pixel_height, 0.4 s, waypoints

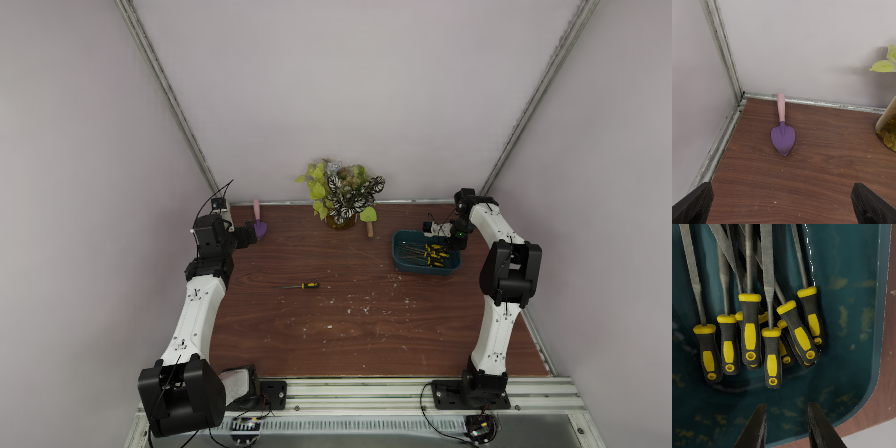R 400 814 581, 1 99 12, 36 -12 92, 30. L -318 622 525, -13 44 89, 99 0 15, 93. Camera 897, -1 76 65, 100 2 0

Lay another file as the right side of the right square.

R446255033497499496498 L234226275500500500500
